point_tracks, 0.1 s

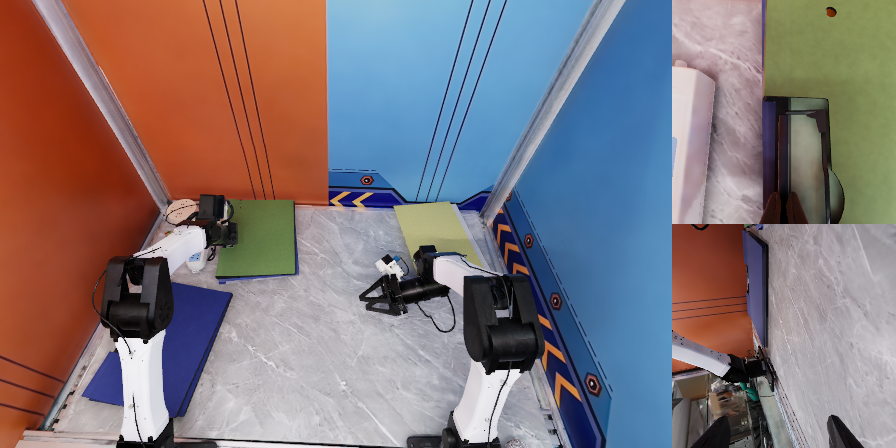R 81 197 794, -94 29 19, 33 60 73, 55. L -353 35 1002, -12 6 99, 99 -3 12, 6. Camera 835, 1 -65 -76
0: (414.8, 290.1, 0.771)
1: (364.0, 295.5, 0.767)
2: (371.8, 308.0, 0.822)
10: (215.9, 233.7, 0.883)
11: (229.7, 234.7, 1.004)
12: (221.4, 235.0, 1.001)

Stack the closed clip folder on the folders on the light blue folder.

10: (215.6, 234.3, 0.884)
11: (232.0, 235.5, 1.005)
12: (218.4, 236.0, 1.000)
